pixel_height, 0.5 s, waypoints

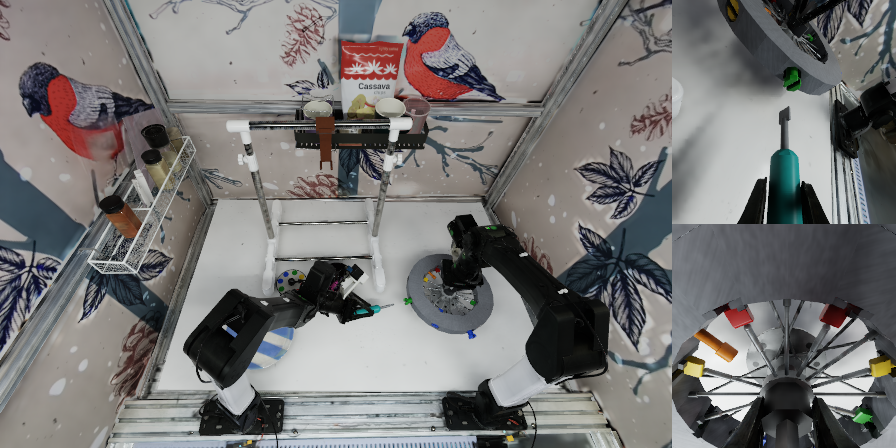R 343 764 395, 0 100 2, 99 1 -15, 32. L 102 793 334, 92 39 -4, 23 -62 -75, 21. Camera 894, 1 77 63, 100 -1 0

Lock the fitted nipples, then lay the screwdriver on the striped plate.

R451286130500500500468 L373308108488502494479
